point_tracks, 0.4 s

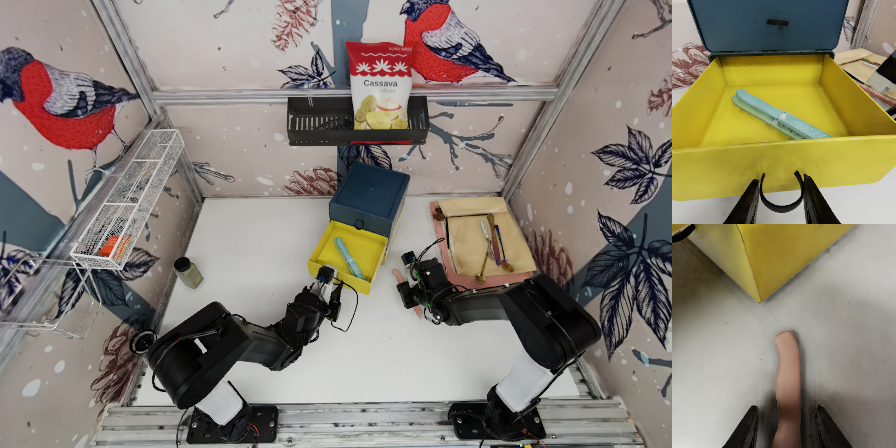R 210 186 971, -25 -3 97, 93 -29 23, 42. L -3 161 867, 44 -48 76, 89 35 -30, 29. Camera 884, 0 -64 -77
0: (426.2, 295.2, 0.855)
1: (396.5, 289.1, 0.964)
2: (414.5, 282.3, 0.978)
10: (312.9, 314.6, 0.776)
11: (343.3, 287.4, 0.859)
12: (327.0, 280.0, 0.874)

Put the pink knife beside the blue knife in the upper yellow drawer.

0: (425.2, 296.1, 0.863)
1: (395.8, 290.0, 0.972)
2: (413.9, 283.1, 0.986)
10: (312.8, 314.7, 0.776)
11: (340.4, 286.2, 0.862)
12: (329.7, 281.3, 0.871)
